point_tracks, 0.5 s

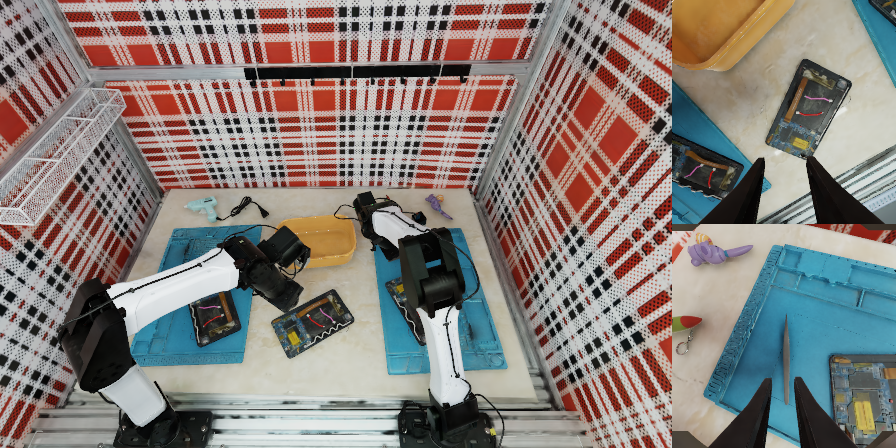R 190 69 1007, 53 31 79, 38 74 -55, 23. L -121 177 826, 16 47 87, 81 43 -39, 43. Camera 873, -2 -65 -76
0: (383.2, 235.8, 0.913)
1: (397.0, 241.7, 1.019)
2: (404.0, 253.0, 0.995)
10: (269.7, 281.2, 0.722)
11: (296.2, 304.0, 0.814)
12: (276.6, 290.7, 0.838)

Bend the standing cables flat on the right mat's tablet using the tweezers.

0: (386.8, 238.4, 0.937)
1: (400.5, 245.6, 1.041)
2: (407.4, 256.4, 1.016)
10: (269.7, 281.2, 0.722)
11: (296.2, 303.9, 0.814)
12: (276.6, 290.7, 0.838)
